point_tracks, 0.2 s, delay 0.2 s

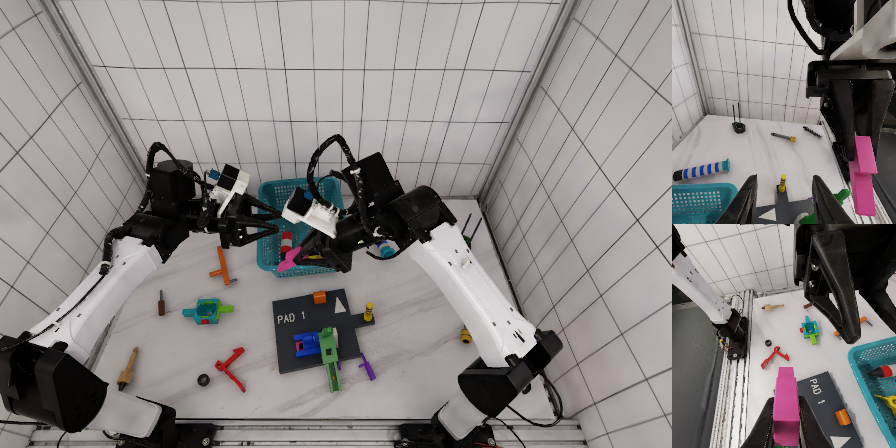R -61 56 615, -82 38 43, 9 -66 75, 15. L -120 -4 659, 99 7 9, 2 69 -72, 37. Camera 886, 0 -65 -76
0: (358.8, 230.8, 0.564)
1: (299.8, 262.8, 0.602)
2: (303.0, 248.7, 0.628)
10: (208.6, 217.1, 0.648)
11: (271.4, 232.3, 0.639)
12: (274.9, 211.7, 0.680)

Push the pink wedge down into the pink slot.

0: (351.0, 260.4, 0.537)
1: (300.2, 294.6, 0.593)
2: (302.6, 285.5, 0.608)
10: (212.4, 207.7, 0.644)
11: (277.3, 224.6, 0.657)
12: (276.8, 205.4, 0.698)
